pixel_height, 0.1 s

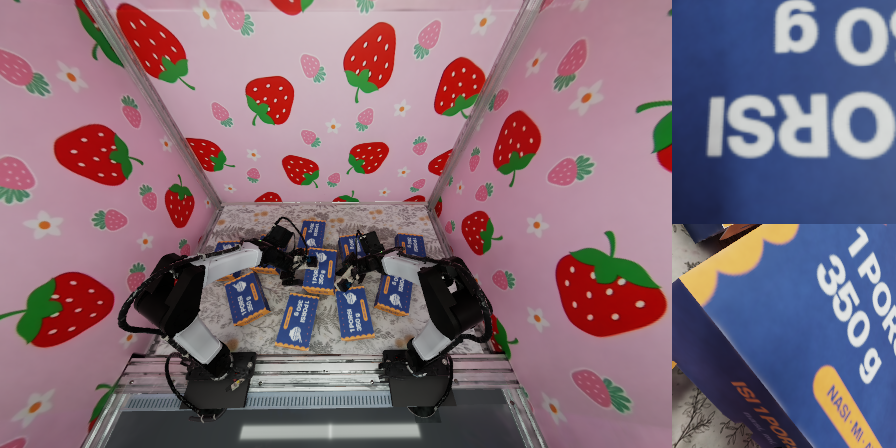R 10 721 354, -75 65 7, -51 -65 56, 0. L -124 730 361, 54 84 6, -7 12 -99, 89. Camera 800, 0 77 64, 100 0 0

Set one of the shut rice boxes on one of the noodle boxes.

R332265144507491512500 L310265133502506490501
